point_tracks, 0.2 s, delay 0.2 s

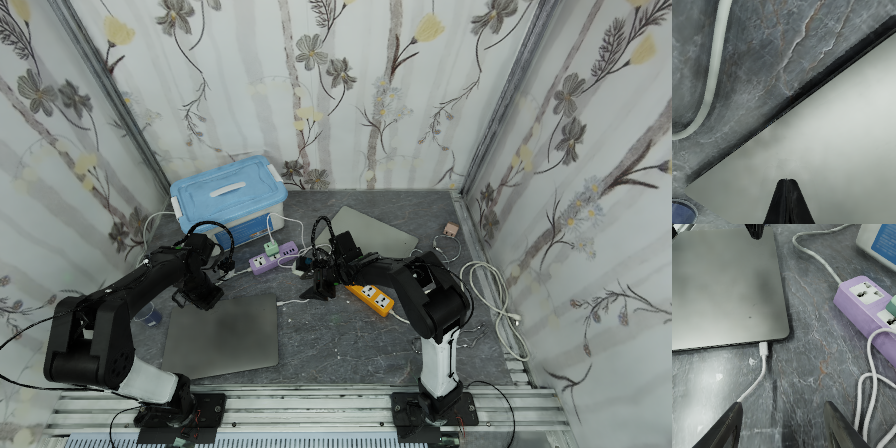R -93 184 913, -82 38 42, -3 -77 63, 56. L -355 228 881, -1 62 78, 86 40 -31, 0. Camera 887, 0 -63 -78
0: (338.2, 273.9, 0.863)
1: (304.0, 298.7, 0.889)
2: (304.8, 275.4, 0.938)
10: (196.0, 284.6, 0.787)
11: (213.1, 306.2, 0.878)
12: (207.9, 302.8, 0.884)

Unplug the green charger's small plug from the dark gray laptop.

0: (331.8, 274.3, 0.863)
1: (298.4, 302.2, 0.880)
2: (297.0, 278.7, 0.929)
10: (197.0, 287.0, 0.792)
11: (213.6, 309.0, 0.882)
12: (208.4, 305.6, 0.888)
